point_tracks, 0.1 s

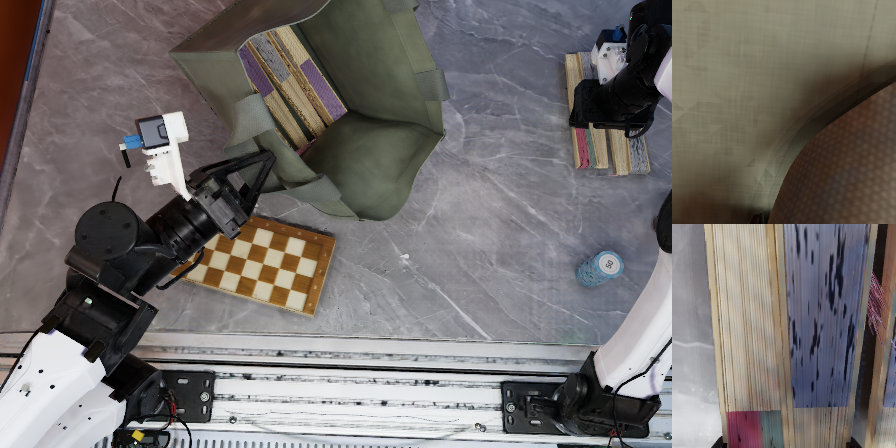R 412 -168 884, 2 14 99, 100 3 -2, 50. L -85 -71 620, 72 -66 23, 45 18 -88, 18. Camera 817, -1 -31 -95
0: (628.4, 92.7, 0.765)
1: (568.7, 119.8, 0.884)
2: (612.1, 121.0, 0.883)
10: (178.5, 230.8, 0.591)
11: (267.1, 162.4, 0.603)
12: (256.1, 159.9, 0.636)

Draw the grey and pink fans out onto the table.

0: (628.6, 94.5, 0.765)
1: (582.0, 123.1, 0.883)
2: (598.8, 123.5, 0.883)
10: (178.5, 230.8, 0.591)
11: (264.4, 161.8, 0.611)
12: (258.6, 160.4, 0.628)
